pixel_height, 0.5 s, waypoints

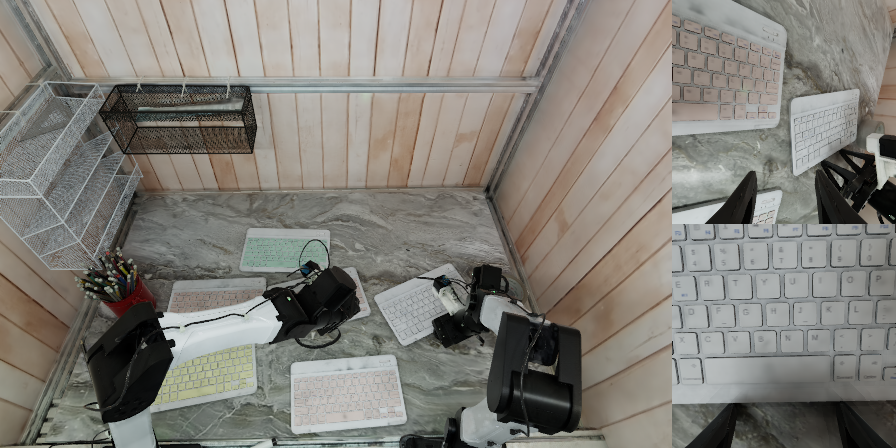R 280 894 399, -13 95 27, 91 0 42, 71. L 28 794 406, 44 75 49, 73 -61 29, 43. Camera 908, 0 78 63, 100 0 0

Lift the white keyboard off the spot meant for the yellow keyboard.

R440318013500501500499 L348306114500500500499
